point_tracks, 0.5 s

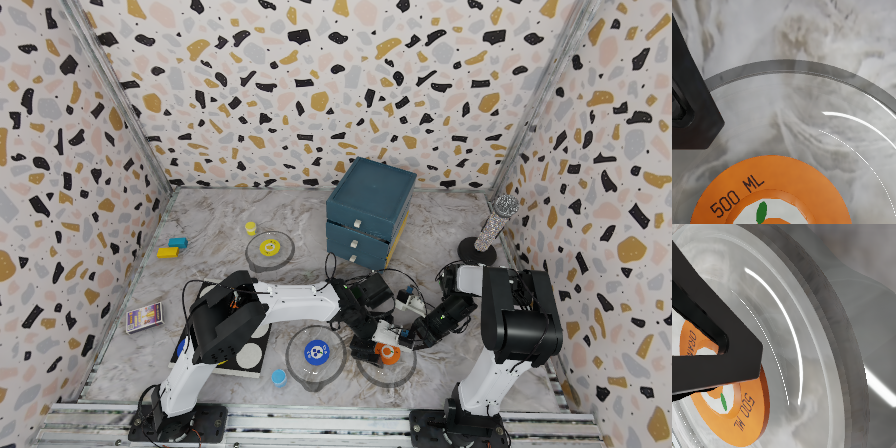R 183 304 847, -60 71 37, 59 8 81, 0. L 119 309 837, 51 71 48, -41 69 -59, 75. Camera 866, 0 -64 -77
0: (444.5, 317.2, 0.802)
1: (408.0, 347.3, 0.839)
2: (411.3, 345.6, 0.855)
10: (361.1, 321.9, 0.780)
11: (377.8, 368.3, 0.809)
12: (390.4, 333.0, 0.866)

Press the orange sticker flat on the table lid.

0: (444.6, 318.2, 0.805)
1: (409.4, 348.9, 0.843)
2: (412.8, 346.9, 0.859)
10: (364.3, 313.4, 0.747)
11: (383.3, 361.4, 0.777)
12: (396.6, 324.4, 0.831)
